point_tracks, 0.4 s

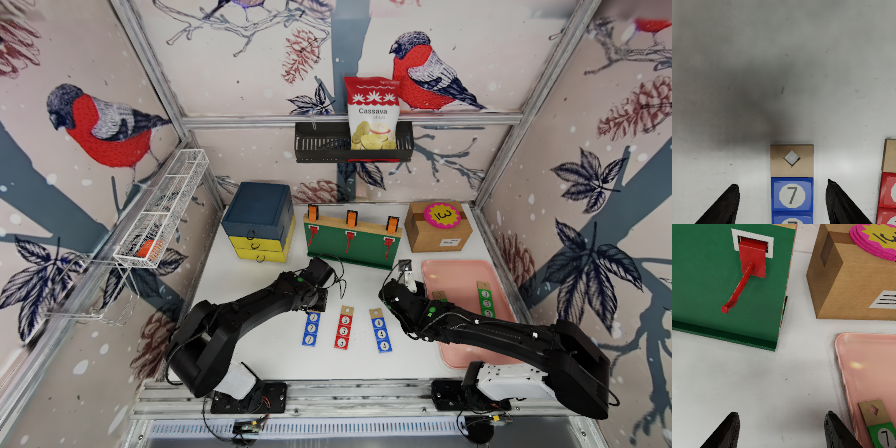R 202 182 834, 9 -30 95, 99 -5 -11, 57. L -77 246 880, 4 35 93, 99 12 -9, 54. Camera 899, -1 -64 -77
0: (408.0, 306.0, 0.720)
1: (389.1, 283.5, 0.839)
2: (414.7, 282.9, 0.830)
10: (306.9, 296.2, 0.768)
11: (323.3, 301.7, 0.877)
12: (301.0, 298.4, 0.884)

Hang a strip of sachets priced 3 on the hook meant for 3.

0: (444.2, 294.9, 0.732)
1: (414.7, 298.5, 0.842)
2: (437.8, 292.8, 0.853)
10: (344.3, 288.9, 0.786)
11: (354.9, 308.8, 0.872)
12: (332.3, 304.9, 0.881)
